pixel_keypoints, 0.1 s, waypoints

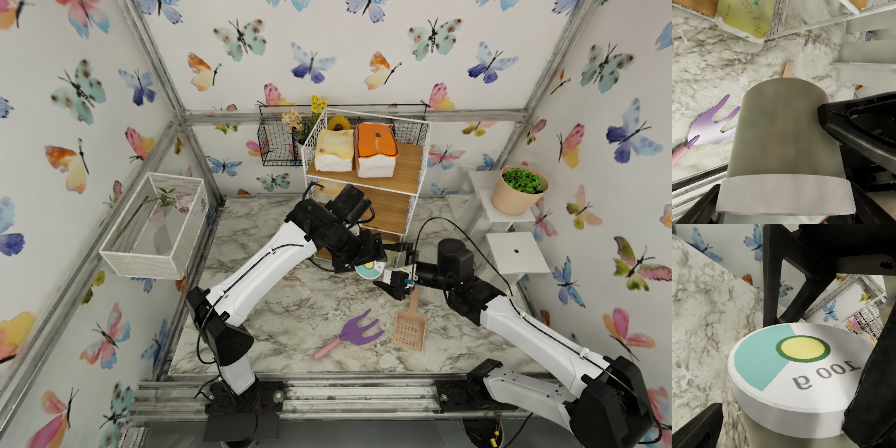R 115 106 732, -89 -12 44, 10 -99 -7, 89. L 80 95 696, 53 46 71, 85 -35 -41, 77. Camera 896, -1 -63 -77

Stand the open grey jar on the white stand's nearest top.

R587571499538587503543521495 L507527500549550502516565498
